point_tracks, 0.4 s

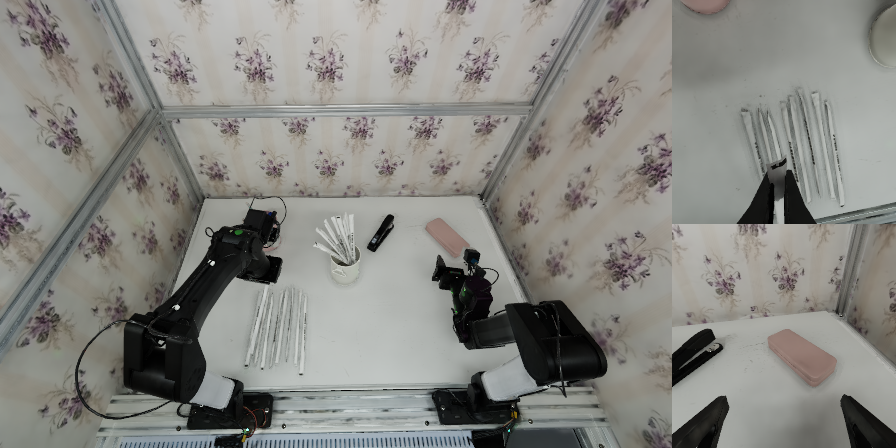R 356 112 900, 12 -64 76, 99 12 -5, 84. L -185 147 827, 8 46 89, 98 13 -16, 6. Camera 877, 0 -65 -76
0: (462.6, 293.6, 0.809)
1: (436.9, 258.9, 0.903)
2: (471.8, 263.3, 0.898)
10: (254.9, 262.4, 0.721)
11: (273.3, 278.0, 0.825)
12: (264.4, 276.5, 0.829)

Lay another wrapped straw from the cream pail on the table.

0: (462.6, 293.5, 0.809)
1: (436.9, 258.8, 0.903)
2: (471.8, 263.3, 0.898)
10: (240.3, 271.9, 0.810)
11: (254.1, 294.0, 0.899)
12: (246.2, 294.0, 0.899)
